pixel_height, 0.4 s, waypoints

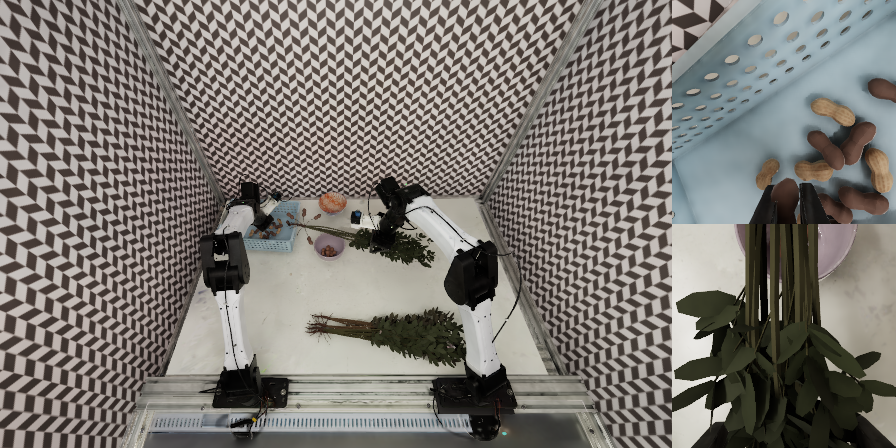R 111 746 526, -35 94 6, 20 1 98, 72. L -300 833 694, -2 85 52, 78 33 -53, 14. Camera 888, -2 78 63, 100 2 0

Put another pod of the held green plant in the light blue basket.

R374241143500501500496 L265219044506493500514
